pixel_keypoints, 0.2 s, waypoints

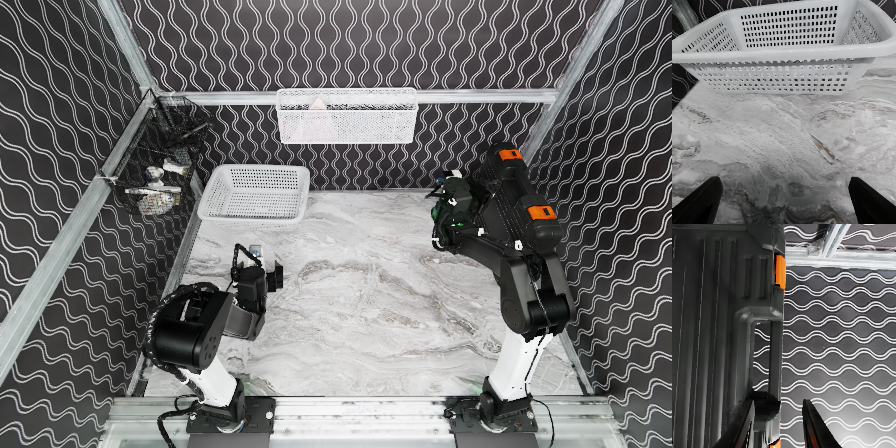R 420 -92 869, 86 -39 32, -1 -64 -76, 37. L -227 121 963, -14 -48 87, 99 -2 15, 93. Camera 904, -1 -62 -78

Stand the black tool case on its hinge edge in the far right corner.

done
